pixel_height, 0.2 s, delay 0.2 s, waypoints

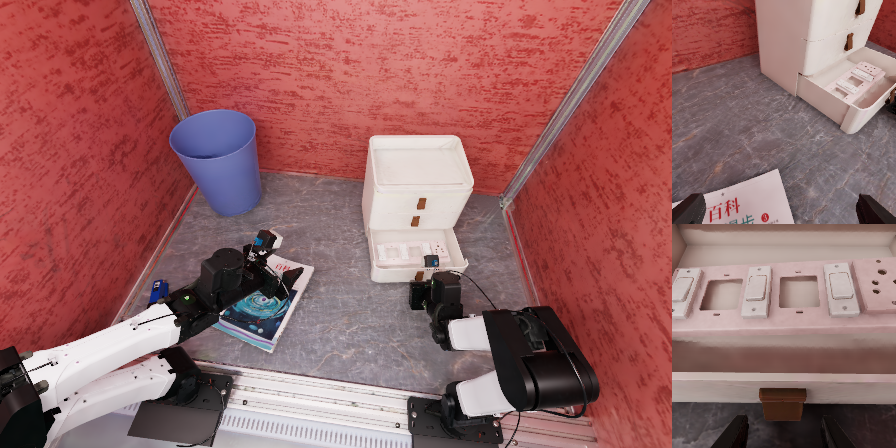R 260 785 415, -3 60 80, 100 0 4, 41. L -107 636 392, 61 38 69, 76 -5 -65, 87. Camera 821, 2 78 62, 100 -2 0

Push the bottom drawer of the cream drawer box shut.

R416258054520499501499 L285261185500501500501
